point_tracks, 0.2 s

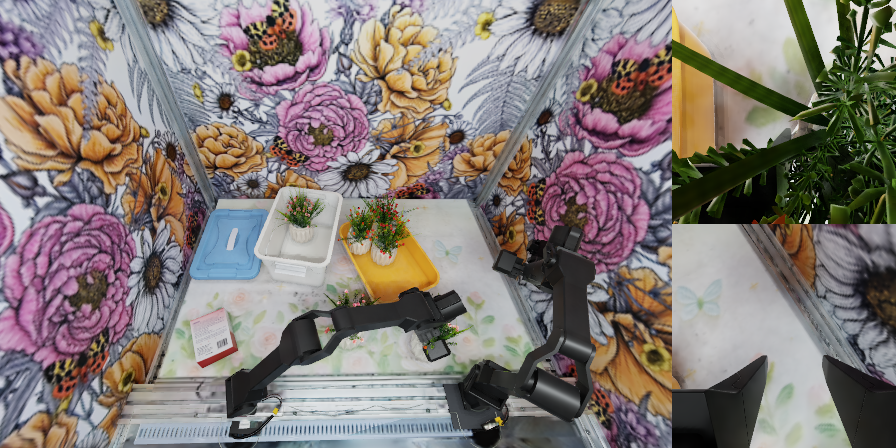R 529 148 802, 24 25 94, 86 39 -32, 43. L 256 295 826, 32 40 86, 33 81 -49, 9. Camera 882, 2 -65 -76
0: (542.1, 272.8, 0.689)
1: (511.4, 271.5, 0.812)
2: (535.5, 281.5, 0.792)
10: (421.6, 321.1, 0.723)
11: (426.5, 330.3, 0.819)
12: (421.6, 320.4, 0.833)

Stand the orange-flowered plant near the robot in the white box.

0: (542.1, 272.6, 0.689)
1: (511.6, 271.4, 0.812)
2: (535.5, 281.3, 0.792)
10: (423.6, 317.2, 0.704)
11: (427.7, 325.2, 0.803)
12: (424.3, 318.4, 0.813)
